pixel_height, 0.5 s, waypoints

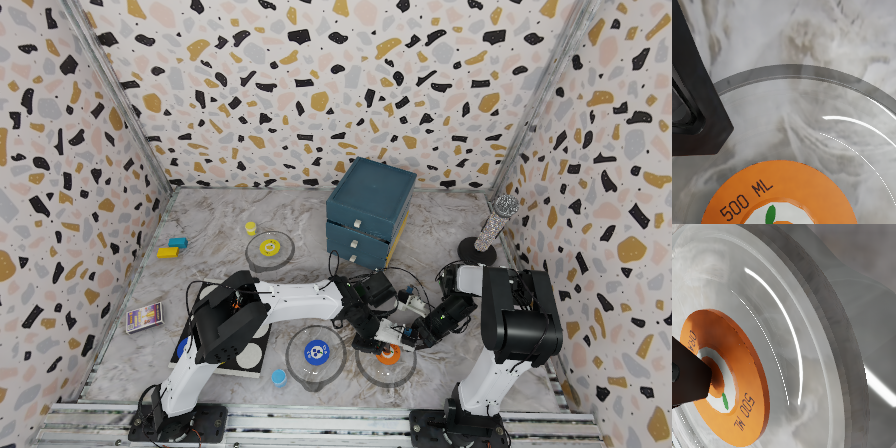R 184 844 311, -60 74 -30, 59 67 46, 0. L 123 838 303, 49 84 -24, -41 -2 -91, 0. Camera 866, 0 77 64, 100 0 0

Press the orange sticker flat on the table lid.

R411348015501498496500 L384351015500500501500
